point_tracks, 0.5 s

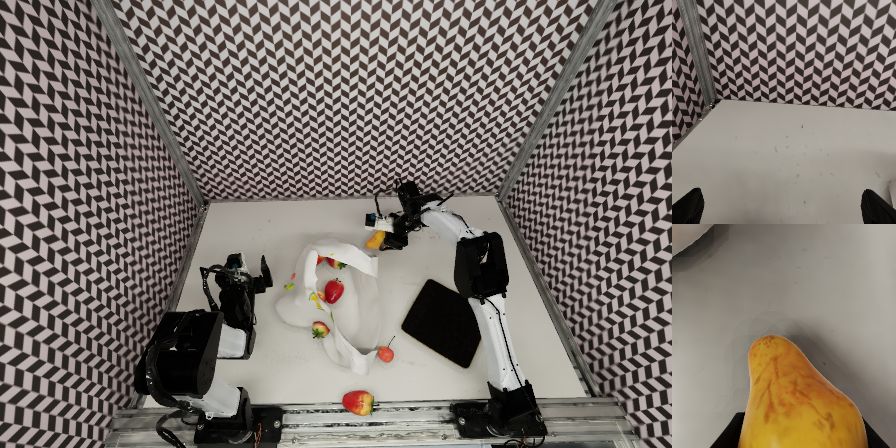R 156 54 1044, -47 46 76, 10 -82 56, 56. L -251 108 883, -14 -70 70, 99 -12 7, 92. Camera 889, -2 -63 -77
0: (406.0, 223.8, 0.953)
1: (382.8, 250.2, 1.023)
2: (383.2, 230.8, 1.065)
10: (243.3, 299.4, 0.798)
11: (266.3, 259.7, 0.887)
12: (226.1, 265.0, 0.879)

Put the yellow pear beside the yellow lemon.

0: (405.4, 223.2, 0.954)
1: (382.2, 244.1, 1.035)
2: (382.4, 234.9, 1.055)
